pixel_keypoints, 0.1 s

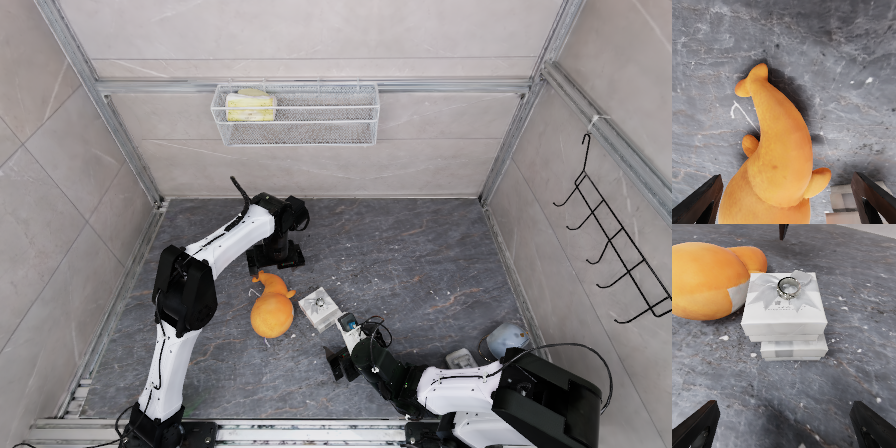R 19 280 833, -49 -20 85, 82 -44 37, 94. L -164 127 926, -15 64 75, 94 -15 31, 94. Camera 880, 0 -65 -76

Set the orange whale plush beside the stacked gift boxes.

R536713500487693499527652502 L437519463458558466412570459
